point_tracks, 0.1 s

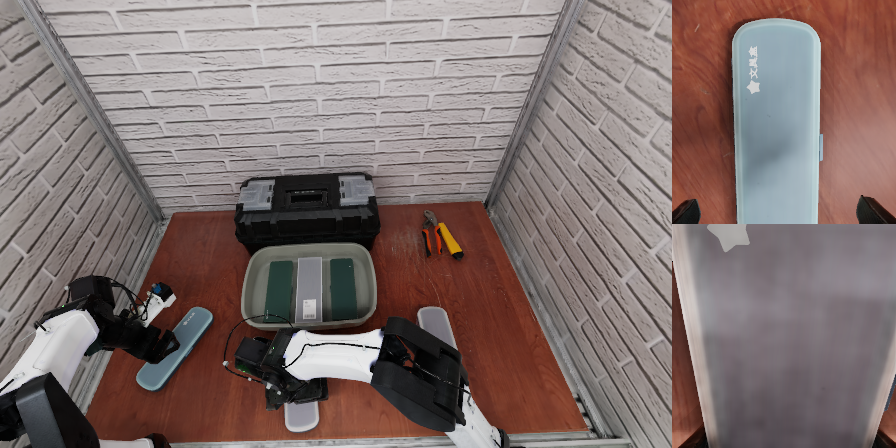R -80 385 743, 4 65 76, 99 -13 6, 74. L -411 266 765, 18 41 89, 90 29 -31, 87. Camera 822, -3 -68 -73
0: (293.1, 378.4, 0.652)
1: (279.6, 397.8, 0.740)
2: (321.0, 390.9, 0.746)
10: (119.8, 332.5, 0.657)
11: (176.4, 348.0, 0.748)
12: (142.8, 329.4, 0.781)

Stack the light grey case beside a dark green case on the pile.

0: (290.8, 382.8, 0.606)
1: (282.0, 402.1, 0.694)
2: (315.9, 396.4, 0.699)
10: (120.0, 332.4, 0.657)
11: (176.7, 348.0, 0.748)
12: (142.8, 329.3, 0.782)
